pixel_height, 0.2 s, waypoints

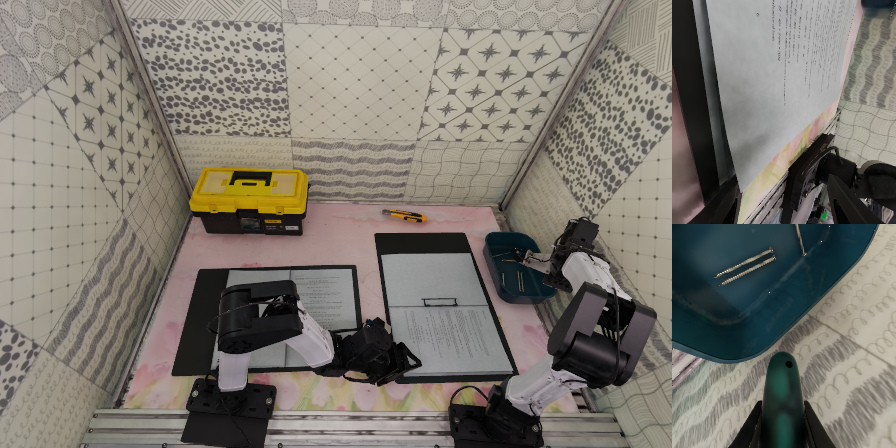R 630 754 504, 51 79 34, 40 -57 72, 26. L 201 854 290, 83 55 6, 54 -83 10, 62. Camera 902, 2 75 67, 100 -3 0

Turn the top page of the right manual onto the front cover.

R562275148500500500474 L408366054500500500499
